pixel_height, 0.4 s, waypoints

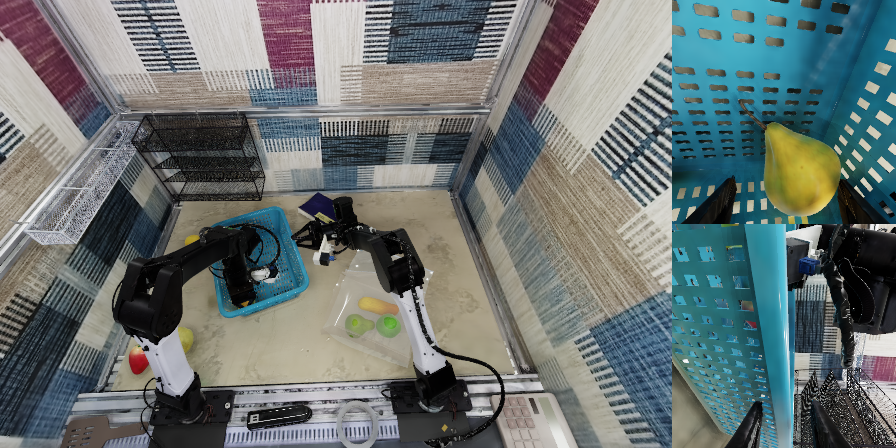R -143 776 545, -97 9 -23, -9 -100 0, 34. L -304 834 373, -9 97 -24, 48 -17 -86, 72. Camera 883, -2 79 62, 100 2 0

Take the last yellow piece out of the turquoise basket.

R297240107500500500499 L243302030499502500501
